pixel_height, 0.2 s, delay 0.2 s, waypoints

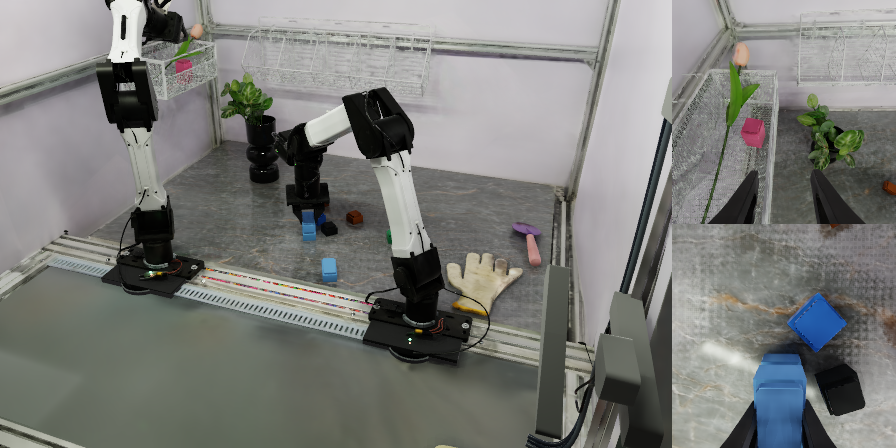R -71 690 1241, -2 97 25, 99 -1 10, 31. L -402 295 1480, 27 48 84, 95 3 -32, 42. Camera 735, 0 49 87, 100 0 0

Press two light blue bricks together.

R309221041499498500483 L176049420487490501499
